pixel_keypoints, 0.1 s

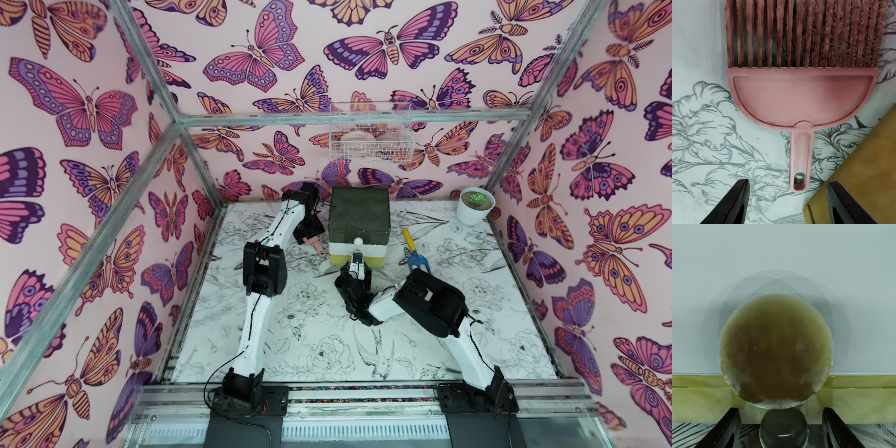R 71 148 990, 7 -55 83, 100 5 -6, 57. L -94 55 1032, 9 51 85, 87 -45 19, 51. Camera 898, -2 -63 -78

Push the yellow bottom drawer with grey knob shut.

R519596500511558499529559500 L469497500482516499467527501
